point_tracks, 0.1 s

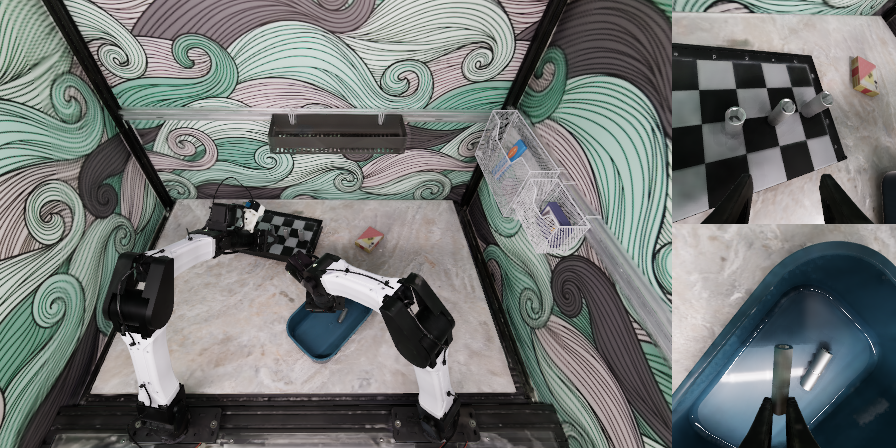R -22 232 906, 7 49 87, 100 -1 -7, 11. L -212 47 1012, 58 3 82, 81 9 -58, 49. Camera 909, 1 -65 -76
0: (323.9, 293.6, 0.801)
1: (322.6, 306.1, 0.907)
2: (333.6, 306.1, 0.905)
10: (237.7, 239.3, 0.914)
11: (276.8, 240.1, 0.992)
12: (261.7, 237.6, 1.032)

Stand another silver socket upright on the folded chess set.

0: (322.8, 279.1, 0.785)
1: (317.6, 290.9, 0.892)
2: (324.6, 289.4, 0.895)
10: (232.4, 239.0, 0.891)
11: (276.4, 236.4, 0.945)
12: (264.6, 235.6, 0.997)
